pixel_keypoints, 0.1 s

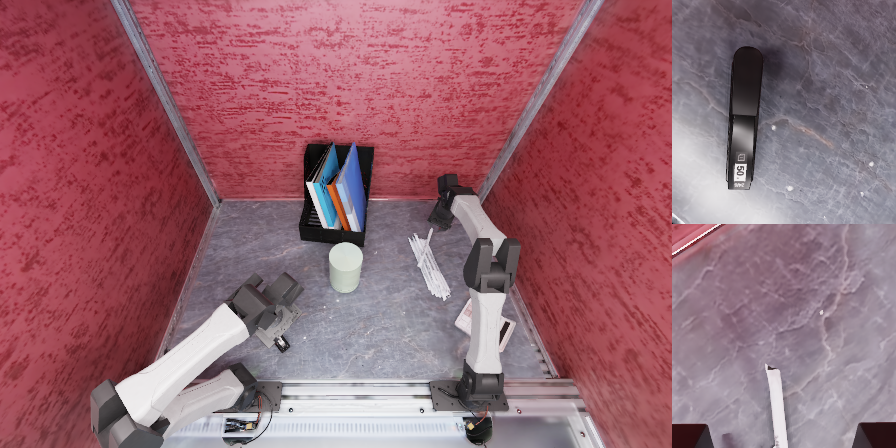R 376 17 1025, 20 25 95, 84 46 -30, 25. L -133 281 730, -9 34 94, 67 -67 31, 64. Camera 880, 1 -63 -77

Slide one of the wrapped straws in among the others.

R599500542590507537602513538 L447656500463635502439675498
